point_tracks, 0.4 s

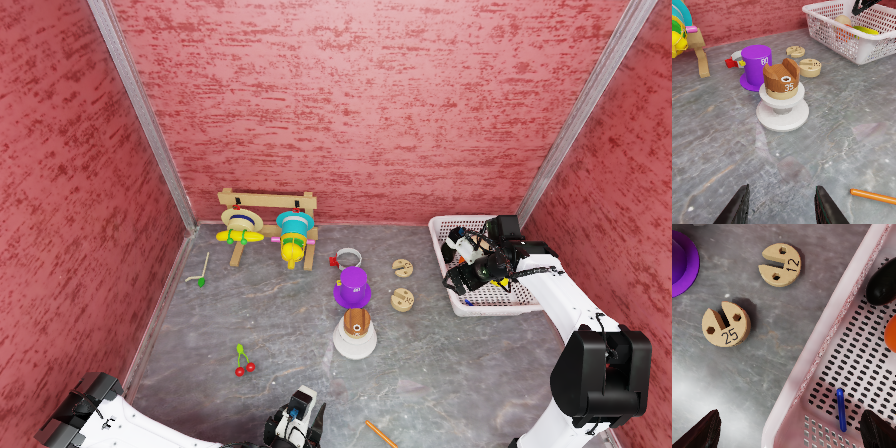R 321 136 879, -28 30 91, 85 -36 38, 80. L -46 352 655, 40 -37 84, 90 33 -28, 36. Camera 888, 2 -69 -72
0: (490.7, 267.6, 0.770)
1: (444.8, 284.2, 0.860)
2: (472.1, 268.1, 0.898)
10: (279.0, 464.8, 0.554)
11: (325.2, 412.1, 0.647)
12: (299.8, 398.3, 0.663)

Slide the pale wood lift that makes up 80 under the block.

0: (471.6, 266.5, 0.749)
1: (420.5, 270.2, 0.840)
2: (449.9, 254.0, 0.878)
10: (279.0, 464.8, 0.554)
11: (325.0, 412.0, 0.647)
12: (299.8, 398.3, 0.663)
